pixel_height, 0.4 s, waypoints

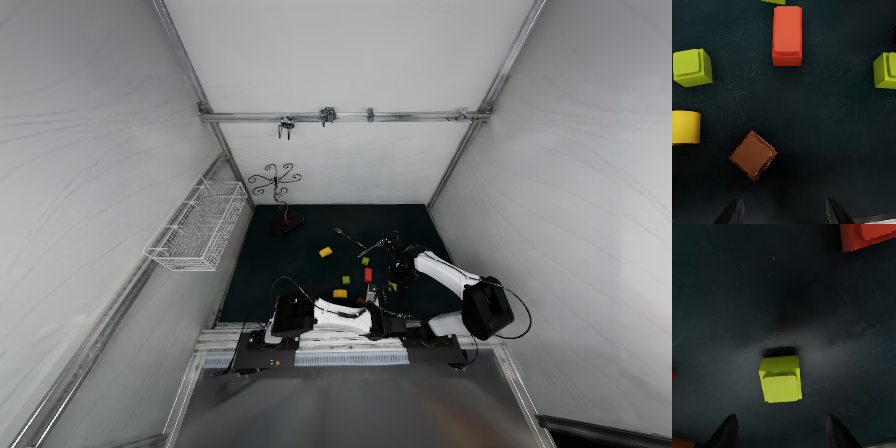R 274 819 346, -2 100 2, 95 2 -32, 54. L 137 814 237, 9 78 62, 99 0 -14, 52. Camera 886, 0 77 64, 100 0 0

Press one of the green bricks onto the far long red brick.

R396283067499500499499 L368307071499500501501
